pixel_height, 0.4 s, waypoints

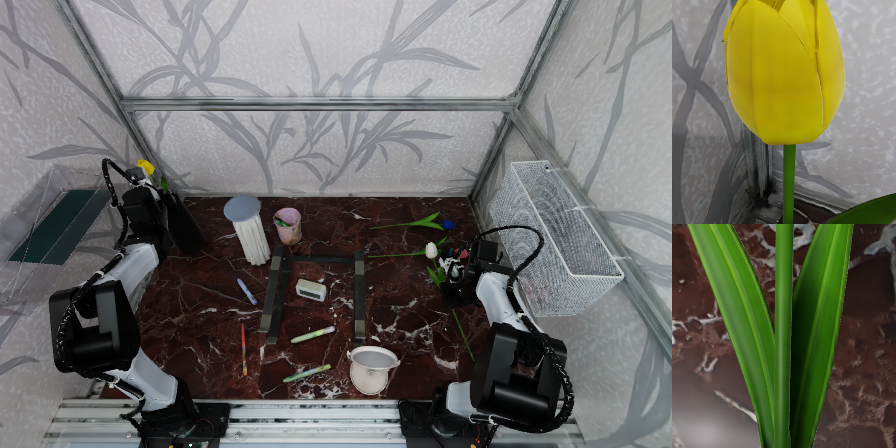R 311 800 399, -7 95 30, 98 1 21, 1. L -501 618 626, -39 19 90, 92 -3 40, 26. Camera 885, 0 77 64, 100 0 0

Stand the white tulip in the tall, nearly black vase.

R413271178522471534499 L177196312509546478506
